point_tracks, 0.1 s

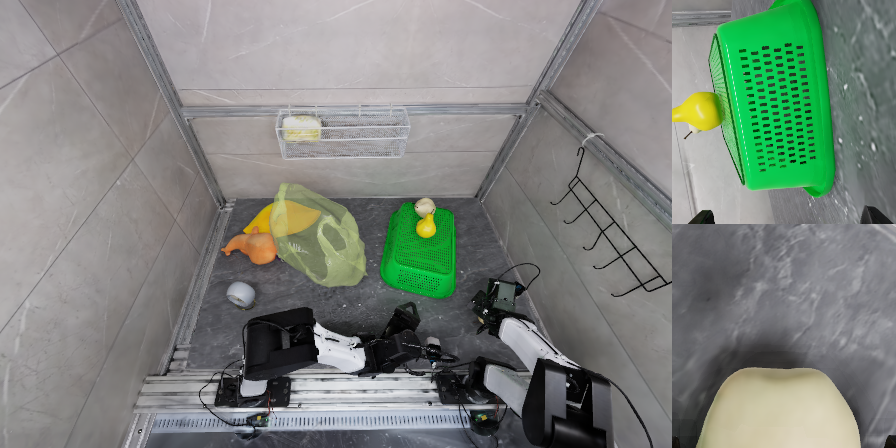R 503 283 869, 47 20 86, 65 58 -49, 90. L 209 261 793, 51 -36 78, -21 82 52, 68. Camera 883, 0 -64 -77
0: (494.4, 315.6, 0.766)
1: (477.6, 300.1, 0.896)
2: (509.9, 325.5, 0.842)
10: (393.5, 342.6, 0.699)
11: (402.5, 323.1, 0.815)
12: (413.1, 303.6, 0.770)

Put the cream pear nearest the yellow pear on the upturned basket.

0: (494.3, 314.5, 0.768)
1: (477.4, 298.7, 0.898)
2: (509.5, 323.8, 0.845)
10: (393.4, 342.6, 0.699)
11: (402.5, 323.2, 0.815)
12: (413.1, 303.5, 0.769)
